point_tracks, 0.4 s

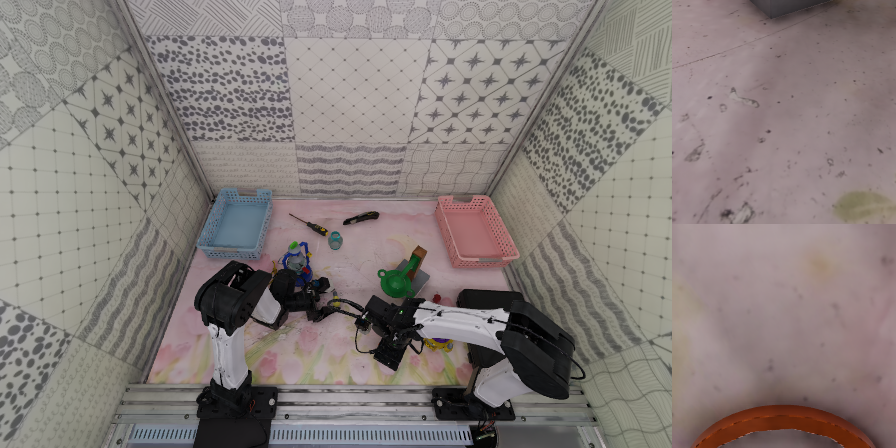R 158 362 828, -2 63 78, 50 -67 55, 81. L -10 243 922, 89 5 46, 27 75 -61, 67. Camera 886, 1 -63 -77
0: (398.2, 335.3, 0.735)
1: (383.2, 365.3, 0.800)
2: (396.9, 333.5, 0.856)
10: (297.8, 302.0, 0.867)
11: (336.7, 311.9, 0.896)
12: (329.6, 287.5, 0.949)

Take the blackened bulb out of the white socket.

0: (402.7, 332.8, 0.709)
1: (387.0, 364.2, 0.774)
2: (401.7, 331.6, 0.829)
10: (298.1, 297.5, 0.848)
11: (338.1, 306.0, 0.879)
12: (329.9, 280.9, 0.929)
